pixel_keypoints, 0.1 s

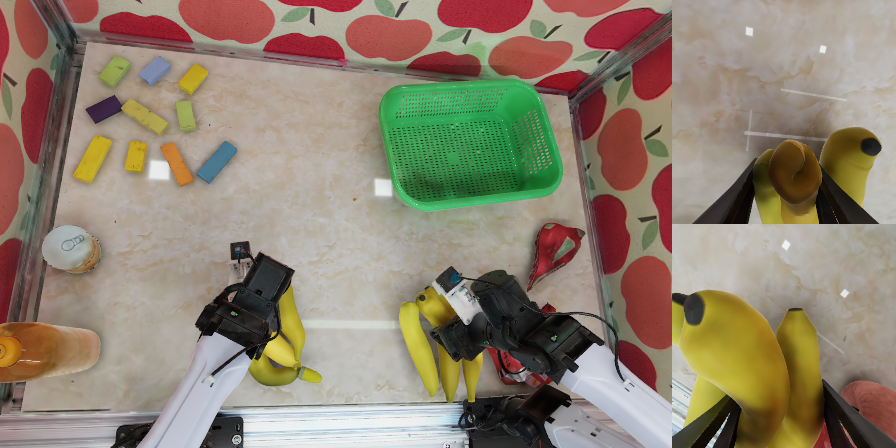R 211 185 830, -38 10 92, 78 -50 38, 69. L -149 148 784, -12 6 99, 98 -12 12, 51. Camera 849, 19 -26 -95

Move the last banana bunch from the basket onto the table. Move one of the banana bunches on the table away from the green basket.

R646651530595647537612625517 L410640500424623497408626503
